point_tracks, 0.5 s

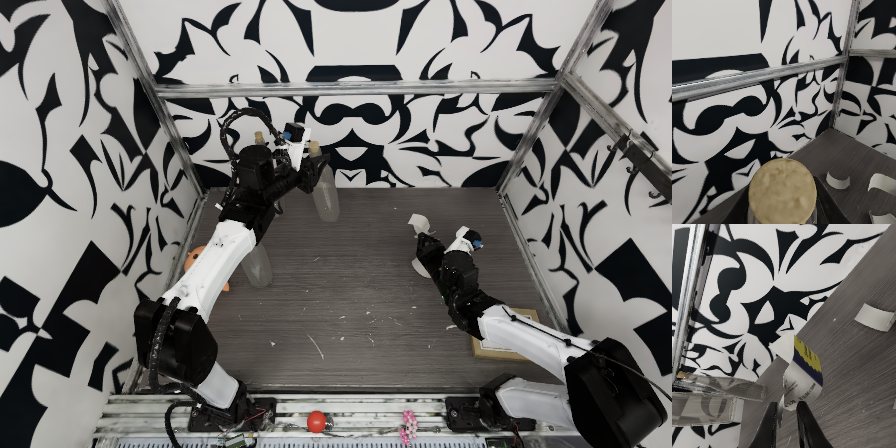R 230 38 843, -17 -63 76, 54 58 60, 13. L -38 -159 747, 65 -56 51, 76 51 -41, 31. Camera 887, -1 -63 -78
0: (442.9, 272.5, 0.752)
1: (421.3, 235.0, 0.833)
2: (426.0, 241.9, 0.853)
10: (281.4, 181.0, 0.686)
11: (327.8, 160.3, 0.736)
12: (311.7, 151.1, 0.757)

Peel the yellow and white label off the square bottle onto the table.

0: (465.0, 278.5, 0.801)
1: (447.3, 246.3, 0.895)
2: (446.4, 251.9, 0.906)
10: (231.6, 167.5, 0.744)
11: (277.9, 154.5, 0.801)
12: (273.5, 150.7, 0.811)
